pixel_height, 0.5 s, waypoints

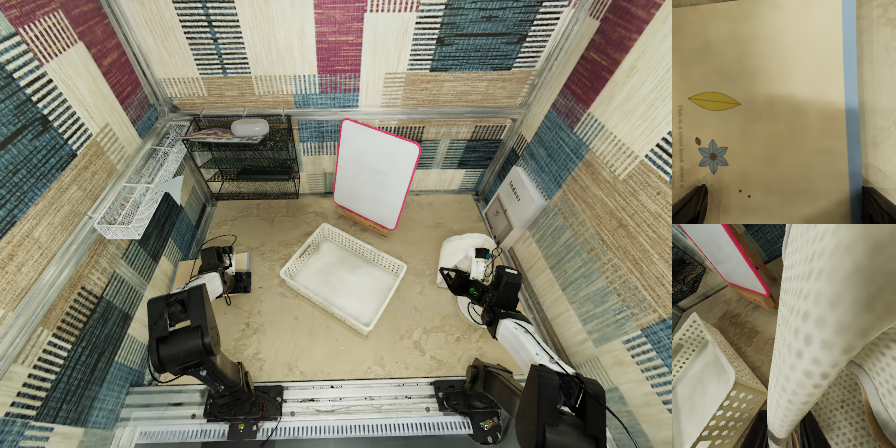R 328 761 428, -45 41 80, 81 56 17, 21. L -352 862 442, -10 89 45, 99 7 9, 92. Camera 880, -1 78 63, 100 1 0

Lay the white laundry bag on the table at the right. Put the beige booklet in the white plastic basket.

R441280067503496500513 L235289039494501506500
